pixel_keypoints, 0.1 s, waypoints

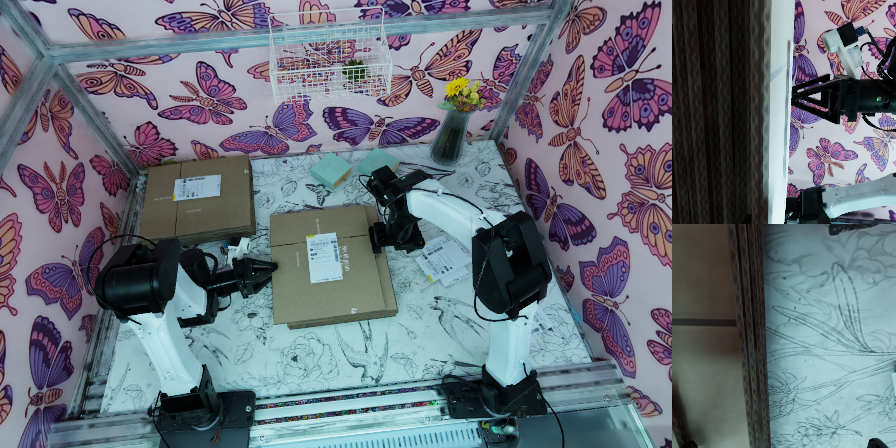R 141 68 901, 0 56 83, 99 -10 7, 77. L -150 112 883, 95 -23 20, 4 -56 -83, 28. Camera 876, -3 -53 -85

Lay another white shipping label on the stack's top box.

R577493450546535459589533455 L388587498437564509438570483
